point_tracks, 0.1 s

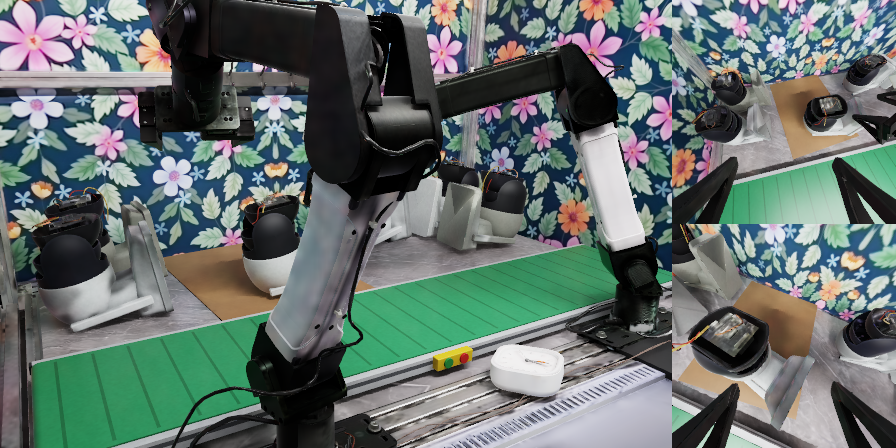R -17 -62 1007, -54 45 71, 60 -37 70, 95. L -197 -120 782, -23 34 91, 96 -7 27, 96. Camera 411, 1 -96 -27
0: (365.0, 155.1, 0.922)
1: (306.9, 201.2, 0.966)
2: (345.6, 180.6, 1.047)
10: (197.7, 92.7, 0.673)
11: (238.7, 138.6, 0.798)
12: (155.2, 140.9, 0.767)

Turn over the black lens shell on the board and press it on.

0: (366.3, 142.4, 0.945)
1: (304.8, 188.9, 0.952)
2: (327.9, 169.9, 1.053)
10: (197.7, 92.6, 0.673)
11: (238.7, 138.6, 0.798)
12: (155.3, 141.0, 0.767)
